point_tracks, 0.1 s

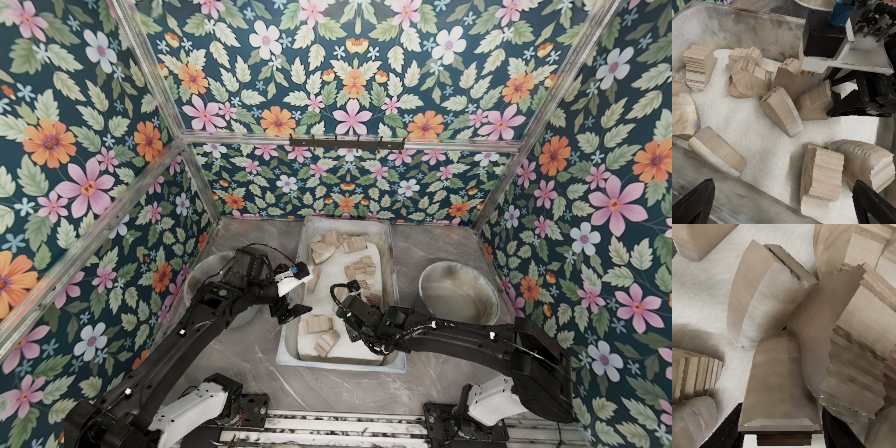R 63 276 782, -17 15 97, 94 -27 21, 49. L -91 186 713, 70 20 68, 35 74 -58, 91. Camera 865, 1 -69 -72
0: (369.6, 326.9, 0.665)
1: (346.5, 321.9, 0.774)
2: (368.3, 313.8, 0.789)
10: (262.0, 292.3, 0.631)
11: (307.9, 312.7, 0.681)
12: (296.5, 275.8, 0.745)

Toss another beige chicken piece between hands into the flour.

0: (367.6, 326.2, 0.679)
1: (345.0, 322.2, 0.787)
2: (366.4, 314.1, 0.803)
10: (261.9, 292.3, 0.631)
11: (307.9, 312.9, 0.681)
12: (296.4, 275.6, 0.746)
